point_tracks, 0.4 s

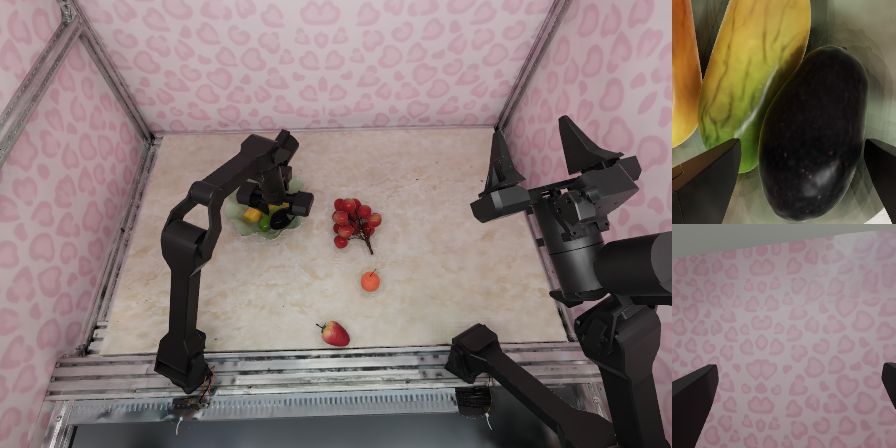R 239 -110 458, -26 -95 15, 96 -24 14, 86. L -150 -26 994, 2 53 85, 97 19 -14, 60. Camera 901, 0 -53 -85
0: (567.3, 227.7, 0.440)
1: (493.2, 142.6, 0.450)
2: (570.4, 124.5, 0.465)
10: (271.7, 186.4, 0.892)
11: (293.5, 217.1, 0.988)
12: (264.7, 211.3, 0.999)

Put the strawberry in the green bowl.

0: (567.3, 227.6, 0.440)
1: (493.2, 142.6, 0.450)
2: (570.5, 124.5, 0.465)
10: (269.8, 179.4, 0.868)
11: (292.3, 211.7, 0.965)
12: (262.7, 205.9, 0.976)
